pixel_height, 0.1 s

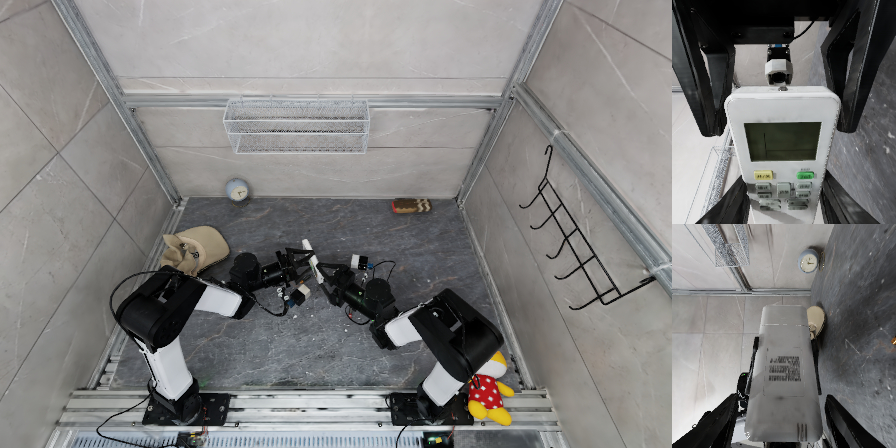R -34 726 425, -81 1 59, 1 100 -1, 72. L -69 729 473, 91 2 42, -1 100 -2, 53. Camera 893, 1 77 64, 100 -1 0

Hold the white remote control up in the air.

R322274166502500500501 L310260164500500500489
